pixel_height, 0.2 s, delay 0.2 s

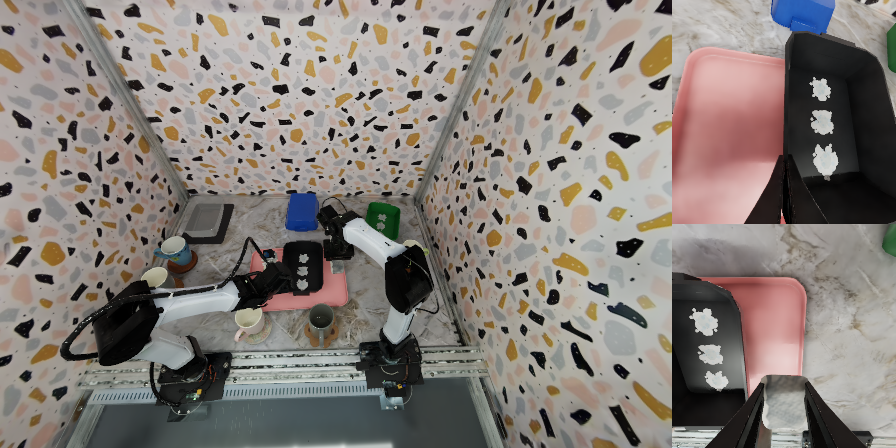R 45 771 487, -2 99 16, 100 0 9, 40. L -154 811 417, 15 74 65, 97 -25 6, 4. Camera 891, 4 76 64, 100 -5 0

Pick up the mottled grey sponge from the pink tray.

R311258118500501500494 L283281056499501501496
